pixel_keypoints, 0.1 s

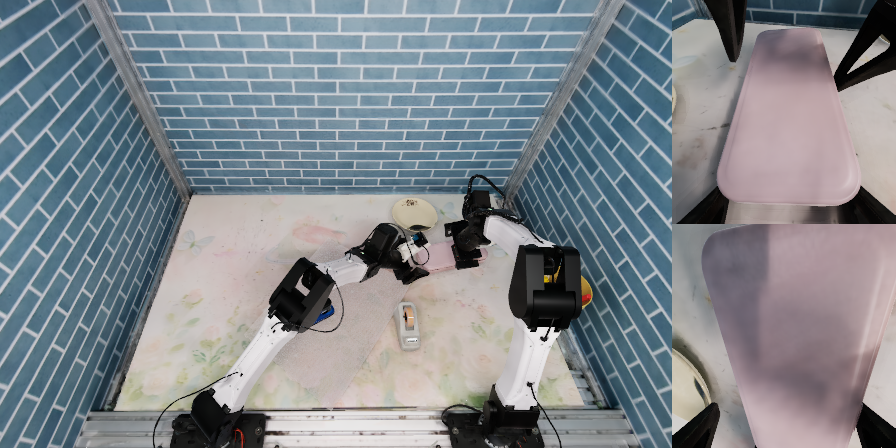R 353 79 1026, -7 36 93, 16 93 -34, 93. L 255 116 1041, 87 13 48, 24 74 -63, 83. Camera 887, 0 -64 -77

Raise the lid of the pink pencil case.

R636509484613499487623557487 L552552500590577502578539497
